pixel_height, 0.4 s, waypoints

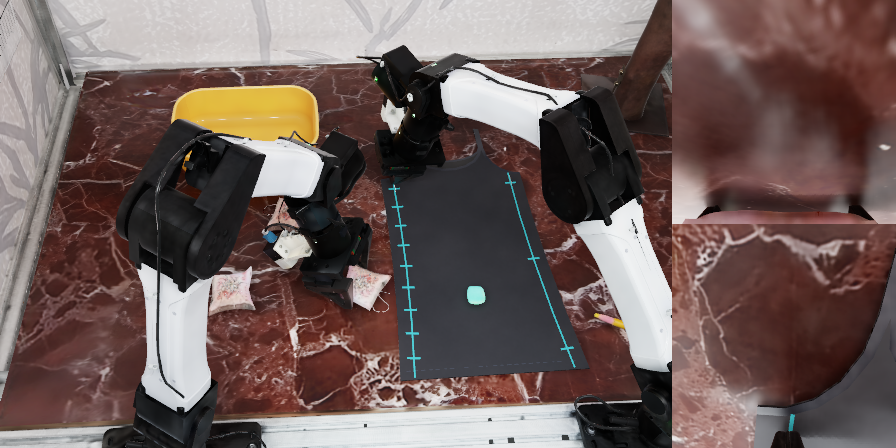R 100 860 758, -19 97 15, 96 16 21, 1. L 26 869 557, 35 93 -14, 35 1 94, 63. Camera 883, 0 79 61, 100 0 0

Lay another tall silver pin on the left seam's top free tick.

R396177024500500500499 L352283015500500500479
